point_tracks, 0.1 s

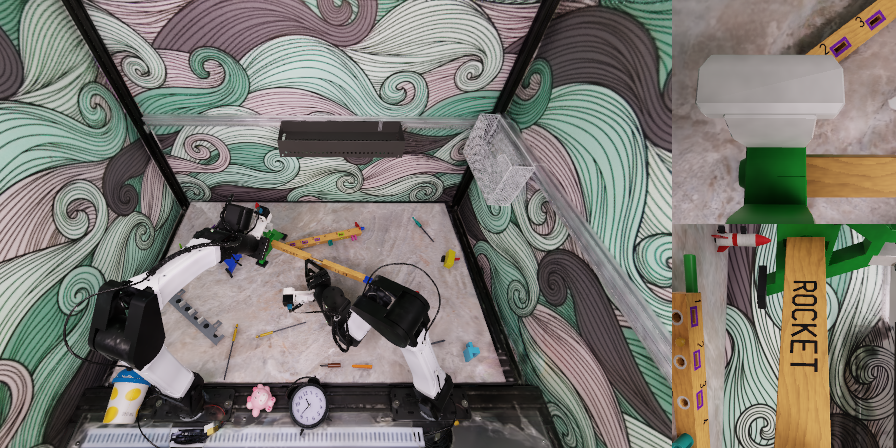R -83 135 902, -46 -66 59, -3 -65 -76, 49. L -225 68 912, 24 11 97, 92 30 -26, 14. Camera 896, 1 -65 -76
0: (326.2, 298.9, 0.831)
1: (310.2, 273.2, 0.928)
2: (308.0, 261.2, 0.876)
10: (243.6, 244.0, 0.796)
11: (269.0, 247.4, 0.908)
12: (259.8, 243.9, 0.916)

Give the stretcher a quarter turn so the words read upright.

0: (335.2, 303.8, 0.791)
1: (317.6, 275.7, 0.887)
2: (316.4, 263.3, 0.833)
10: (243.5, 244.6, 0.797)
11: (266.6, 247.4, 0.911)
12: (261.2, 245.3, 0.916)
